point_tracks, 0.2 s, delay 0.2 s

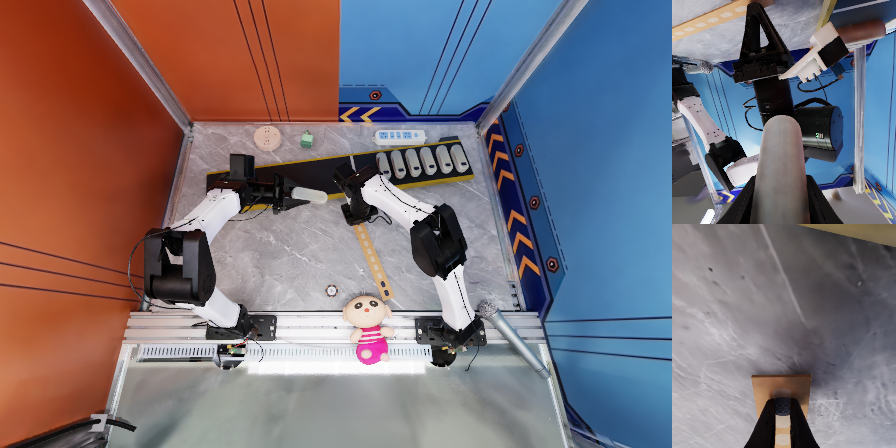R 74 -11 899, 2 40 92, 94 -31 12, 11. L -85 -80 752, 98 3 18, -1 -98 21, 34. Camera 853, 0 -36 -93
0: (360.3, 204.3, 0.789)
1: (353.7, 222.3, 0.897)
2: (362.2, 219.4, 0.901)
10: (261.6, 193.5, 0.730)
11: (305.8, 186.6, 0.758)
12: (305.5, 204.9, 0.746)

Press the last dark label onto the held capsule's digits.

0: (366.7, 192.1, 0.710)
1: (352.6, 210.9, 0.818)
2: (358.7, 209.9, 0.823)
10: (261.6, 193.5, 0.730)
11: (305.7, 189.8, 0.755)
12: (305.6, 201.5, 0.748)
